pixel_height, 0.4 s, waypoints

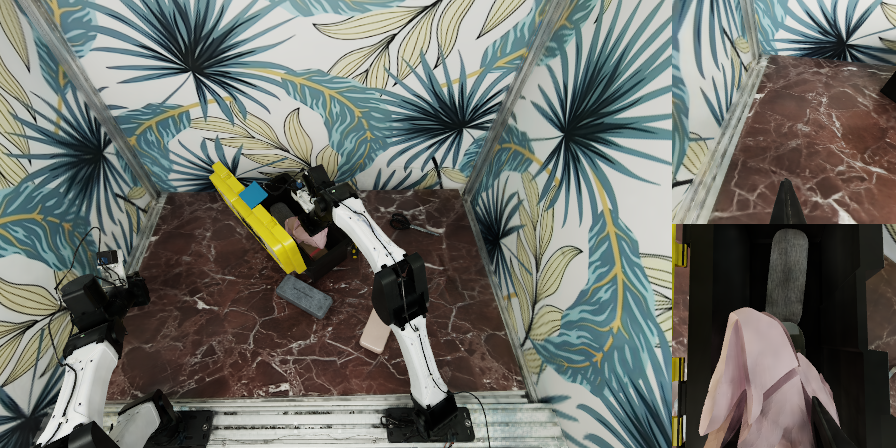R -67 765 569, -32 88 35, 76 2 65, 34. L -498 744 392, -15 48 86, 98 0 18, 0. Camera 925, 0 80 60, 100 0 0

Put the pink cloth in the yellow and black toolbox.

R314236107493499493495 L136276181500500500500
